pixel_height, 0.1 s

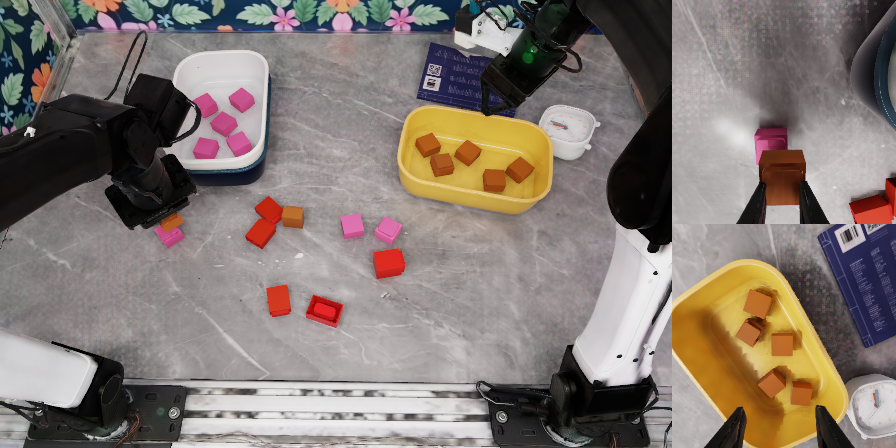R 236 540 508, -17 97 15, 70 1 72, 49. L -262 624 366, -13 98 18, 80 0 60, 24. Camera 701, -1 88 48, 100 1 0

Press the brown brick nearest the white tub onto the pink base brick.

R498098160500500500501 L160215072504499501490
